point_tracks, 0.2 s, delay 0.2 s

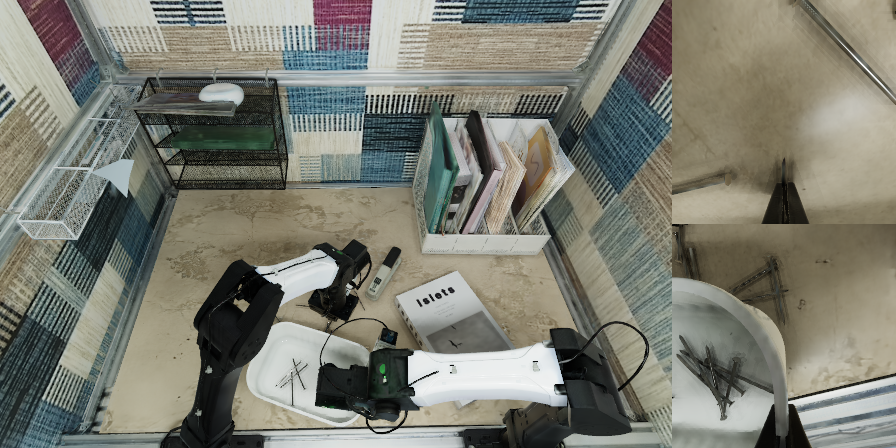R 60 331 742, -5 38 92, 94 33 -9, 5. L -7 230 932, 0 63 78, 88 37 -29, 2. Camera 886, 0 -62 -78
0: (374.9, 393.7, 0.631)
1: (360.4, 389.3, 0.743)
2: (372.2, 393.9, 0.741)
10: (333.3, 293.4, 0.838)
11: (337.2, 318.8, 0.929)
12: (329.4, 314.9, 0.935)

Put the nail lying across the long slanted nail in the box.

0: (374.8, 393.8, 0.631)
1: (361.5, 389.6, 0.743)
2: (371.1, 393.4, 0.741)
10: (332.8, 285.1, 0.807)
11: (336.7, 312.5, 0.897)
12: (329.4, 308.9, 0.903)
